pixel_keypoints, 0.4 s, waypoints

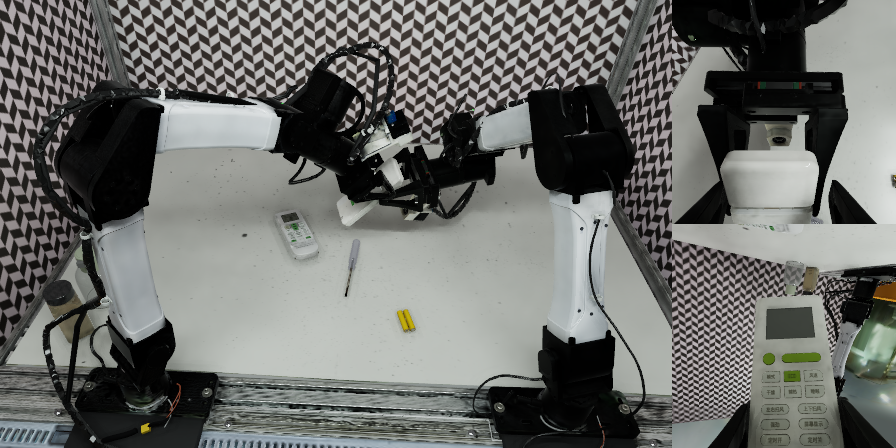R 81 -66 900, -97 23 -4, 21 78 -58, 55. L 81 -79 875, 71 28 65, 22 79 -58, 66. Camera 707, 0 -75 -66

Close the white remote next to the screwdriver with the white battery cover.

R611422501544436491549457518 L505376485563444484547386487
